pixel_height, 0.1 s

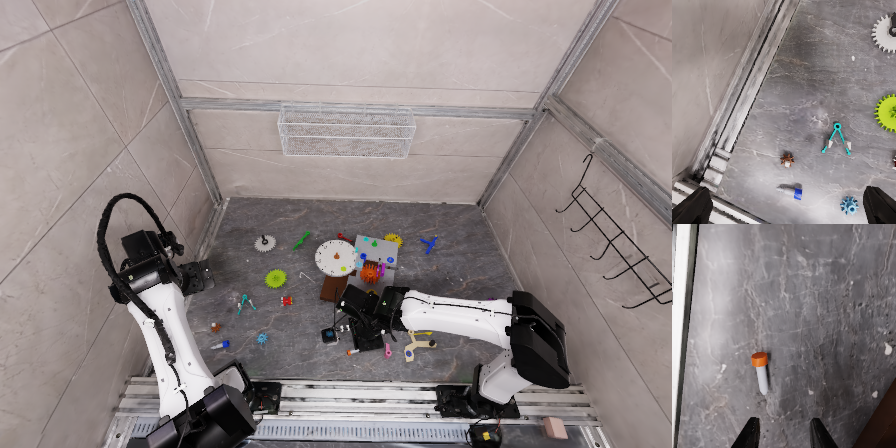R 81 771 254, -20 98 6, -20 -10 97, 32. L -350 611 328, -20 87 45, 92 1 39, 94. Camera 849, 2 76 65, 100 -3 0

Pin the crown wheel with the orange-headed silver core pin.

R358343067498494499501 L187283237
